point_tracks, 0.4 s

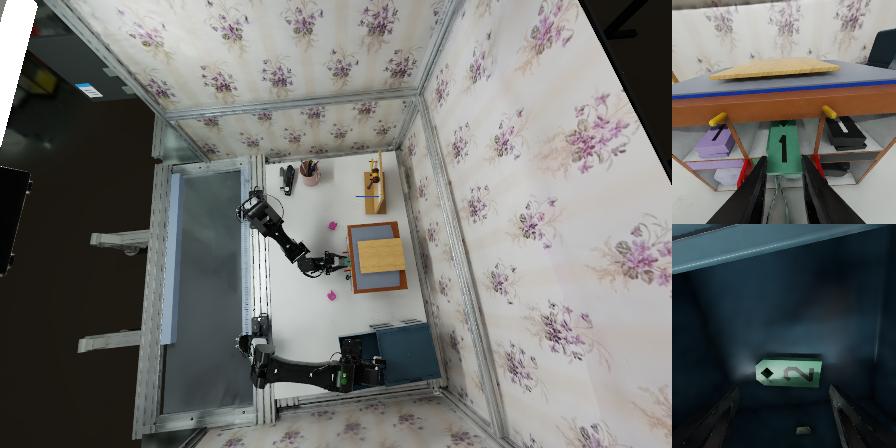R 69 492 992, 19 24 95, -2 97 -24, 87. L 37 166 1167, 99 -4 14, 7 97 -22, 33. Camera 1279, 0 -27 -96
0: (350.1, 365.5, 0.878)
1: (354.6, 341.3, 1.005)
2: (354.6, 372.7, 0.979)
10: (317.1, 263.7, 1.150)
11: (345.1, 268.2, 1.161)
12: (344.1, 256.0, 1.173)

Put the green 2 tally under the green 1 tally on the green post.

0: (350.1, 365.6, 0.877)
1: (354.6, 341.2, 1.005)
2: (354.7, 372.9, 0.979)
10: (316.1, 262.5, 1.136)
11: (344.5, 265.3, 1.144)
12: (343.6, 255.5, 1.155)
